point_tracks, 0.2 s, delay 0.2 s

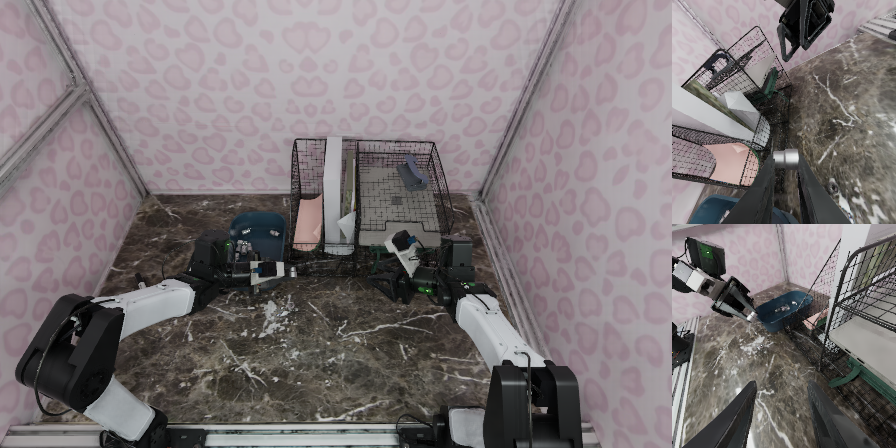R 96 111 820, -84 -8 54, 50 -51 70, 49. L -114 116 852, 91 1 41, 9 97 -22, 23. Camera 879, 1 -65 -76
0: (429.0, 281.1, 0.755)
1: (371.4, 281.8, 0.796)
2: (384.0, 263.7, 0.844)
10: (236.5, 275.2, 0.802)
11: (288.7, 281.9, 0.847)
12: (287.6, 263.8, 0.856)

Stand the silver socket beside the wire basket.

0: (390.3, 262.0, 0.777)
1: (337.7, 283.2, 0.778)
2: (339.1, 268.2, 0.827)
10: (247.1, 279.8, 0.803)
11: (300.4, 286.7, 0.817)
12: (300.9, 279.3, 0.809)
